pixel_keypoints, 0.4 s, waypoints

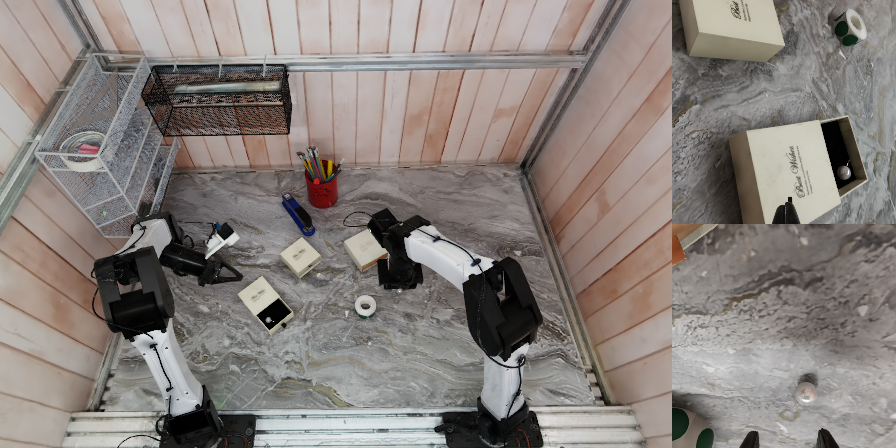R 152 157 998, 4 56 83, 100 -4 -2, 31. L -244 130 984, 83 36 43, 36 26 -90, 0. Camera 968, -2 -56 -83

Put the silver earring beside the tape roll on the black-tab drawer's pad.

R568561506551596505574595506 L354556500403581500402576500
